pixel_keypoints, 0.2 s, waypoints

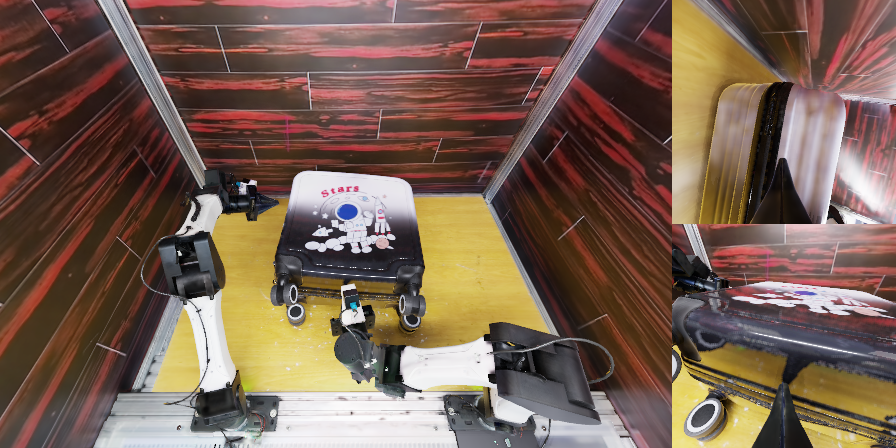R 24 177 667, -19 -67 72, 98 -16 10, 0. L -201 -71 865, 87 -8 49, 30 -71 -64, 0. Camera 797, -1 -63 -78

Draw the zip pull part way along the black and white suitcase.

R517642545508578538515577536 L401470500
